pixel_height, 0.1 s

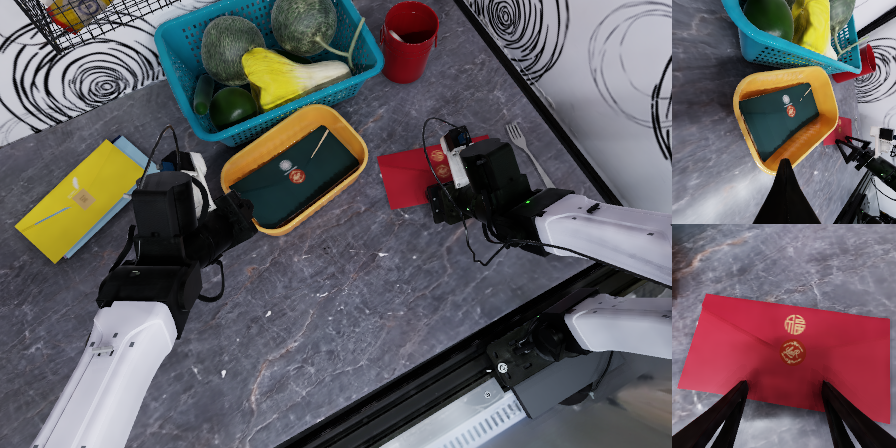R 208 726 293, -19 83 53, 94 0 34, 76. L -134 619 219, 31 71 64, 79 -56 24, 0. Camera 743, 0 96 30, 100 0 0

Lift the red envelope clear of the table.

R453190028499498500501 L294189137506508506500
